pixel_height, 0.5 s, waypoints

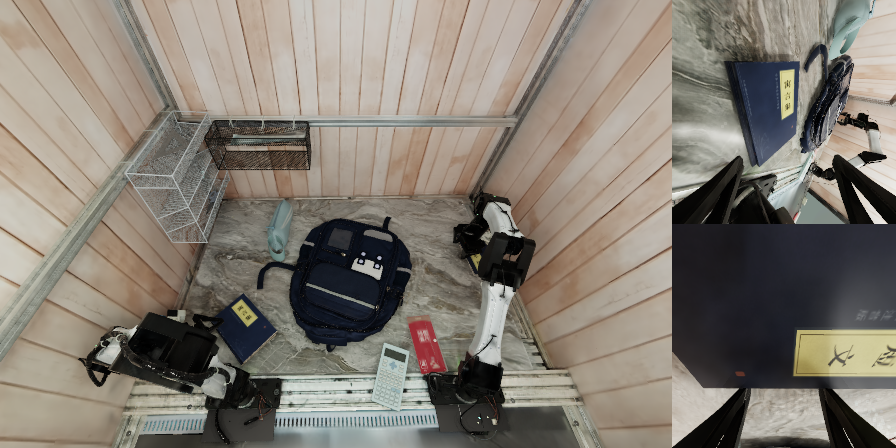R 472 874 587, -13 99 -1, 11 0 -99, 70. L -346 790 244, 55 65 53, 46 -76 46, 93. Camera 888, 0 78 63, 100 0 0

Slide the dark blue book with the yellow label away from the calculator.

R463249017498498496499 L213334098500500500501
